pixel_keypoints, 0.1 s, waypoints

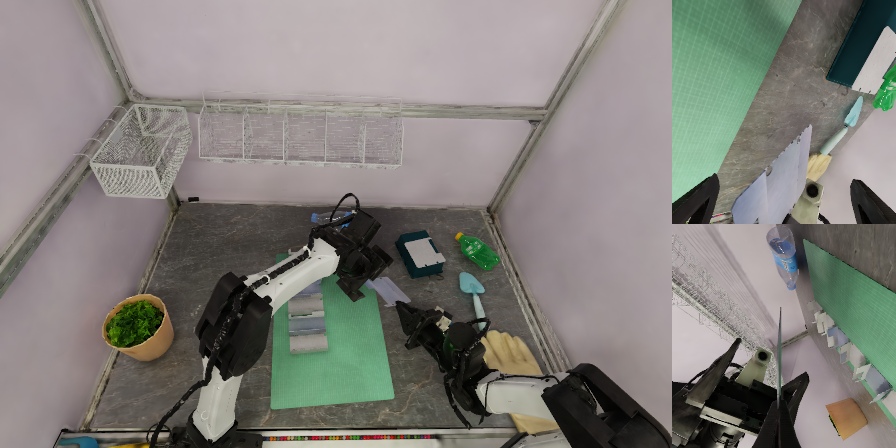R 158 199 819, -55 -54 64, -35 84 41, 1. L 97 142 852, 46 44 77, 69 -72 0, 92. Camera 881, 6 -66 -75

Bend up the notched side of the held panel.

R600676499565617501563624498 L521556501555557501527602503
